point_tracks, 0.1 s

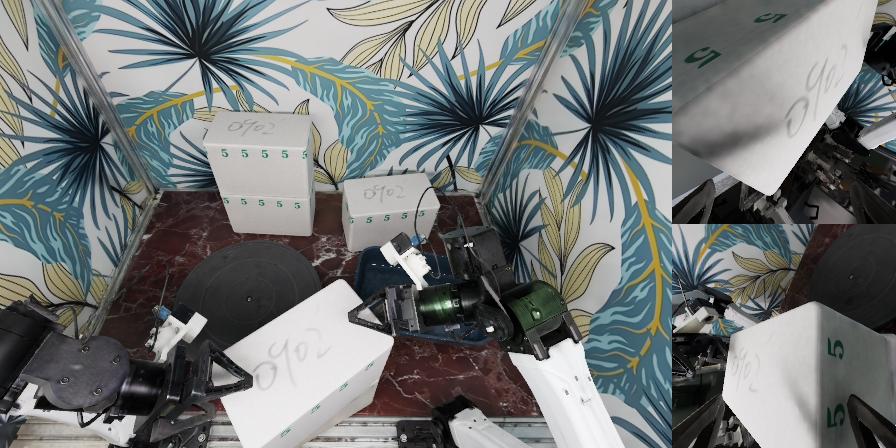R 51 143 541, -89 23 40, 45 19 87, 94. L -146 226 450, 76 37 53, 63 -64 -45, 94. Camera 877, 2 -63 -78
0: (445.9, 304.6, 0.493)
1: (354.0, 316.4, 0.491)
2: (380.6, 313.6, 0.591)
10: (124.8, 385.6, 0.386)
11: (246.8, 377.4, 0.424)
12: (204.8, 413.5, 0.475)

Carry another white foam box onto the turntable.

0: (448.6, 302.3, 0.490)
1: (356.1, 313.6, 0.488)
2: (382.2, 312.7, 0.587)
10: (121.3, 385.6, 0.388)
11: (242.7, 375.3, 0.433)
12: (198.9, 411.5, 0.481)
